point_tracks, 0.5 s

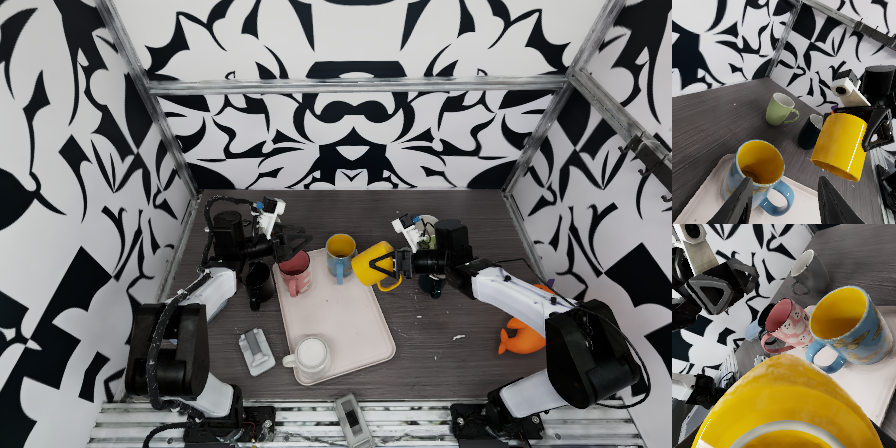R 108 93 825, -92 4 40, 39 -5 92, 83. L -80 27 831, 90 -23 36, 42 36 -83, 50. Camera 893, 0 -62 -78
0: (429.2, 261.8, 0.778)
1: (373.4, 264.9, 0.778)
2: (384.8, 258.7, 0.872)
10: (256.4, 247.2, 0.788)
11: (309.0, 240.4, 0.802)
12: (299.4, 229.7, 0.860)

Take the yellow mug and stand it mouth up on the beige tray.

0: (418.0, 247.4, 0.797)
1: (370.5, 231.9, 0.767)
2: (368.0, 238.0, 0.846)
10: (271.6, 250.9, 0.828)
11: (321.6, 249.7, 0.804)
12: (315.6, 229.7, 0.877)
